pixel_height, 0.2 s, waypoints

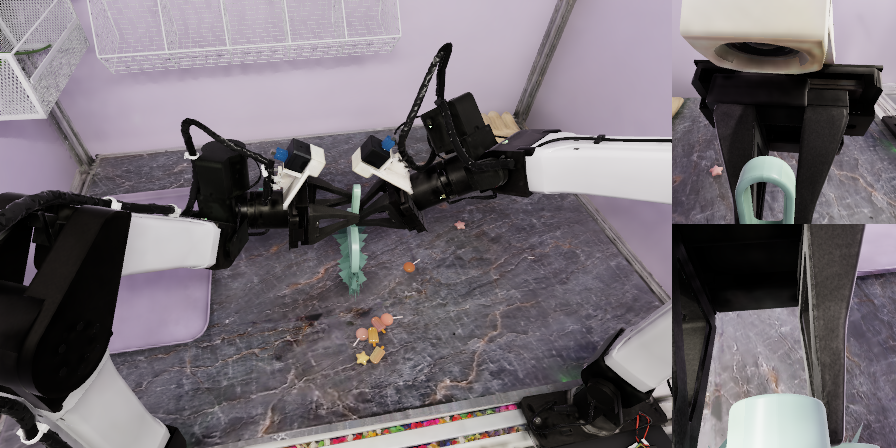R 39 450 416, -85 53 -2, -1 1 100, 19. L 15 425 408, 99 8 10, 11 -1 -99, 39. Camera 628, 0 75 66, 100 0 0

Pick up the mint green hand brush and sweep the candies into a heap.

R362216177500500500481 L353203206501501500495
